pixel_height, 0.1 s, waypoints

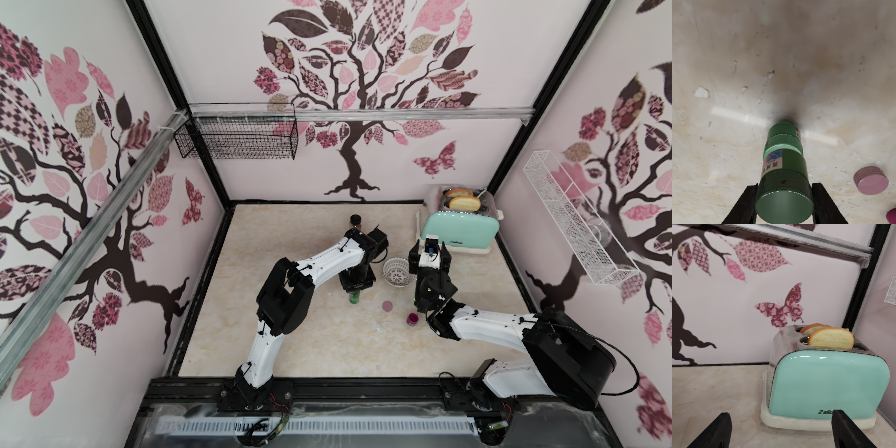R 268 652 471, 27 -3 96, 95 -17 -27, 64. L 51 807 410, -1 100 -1, 96 1 28, 34. Camera 885, -1 76 65, 100 2 0

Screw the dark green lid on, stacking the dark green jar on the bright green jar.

R431245234500501500499 L355290073499500500485
